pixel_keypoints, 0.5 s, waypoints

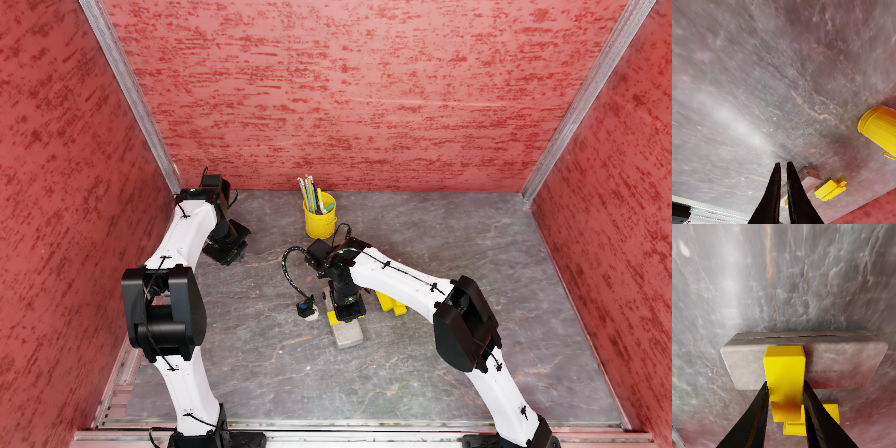R 25 219 892, 1 63 78, -27 -75 60, 29. L -244 83 908, 10 52 85, 56 -73 39, 5. Camera 888, 1 -63 -78

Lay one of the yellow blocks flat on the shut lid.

R510600505512646507507624502 L386514500405546499401553502
